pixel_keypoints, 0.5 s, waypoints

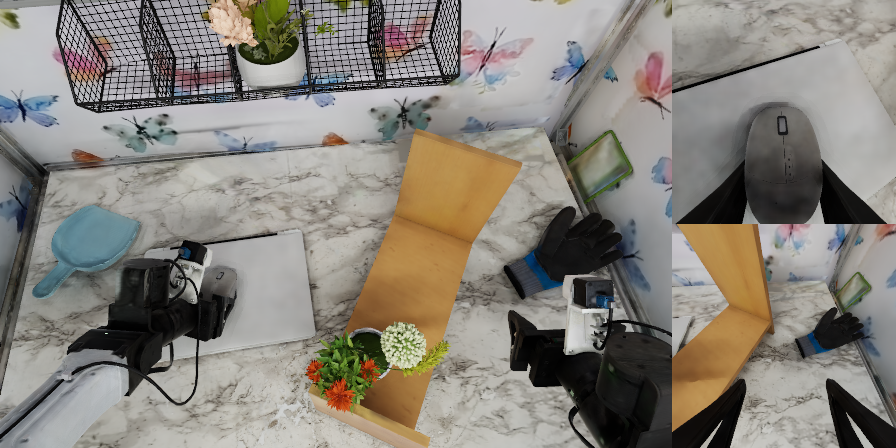R 289 130 592, -2 -45 89, 100 -3 1, 85. L -217 134 755, 27 -9 96, 95 18 -25, 62. Camera 767, 0 -47 -88

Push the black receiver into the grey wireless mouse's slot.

R757743499673642499745639499 L333645513392615515357603508
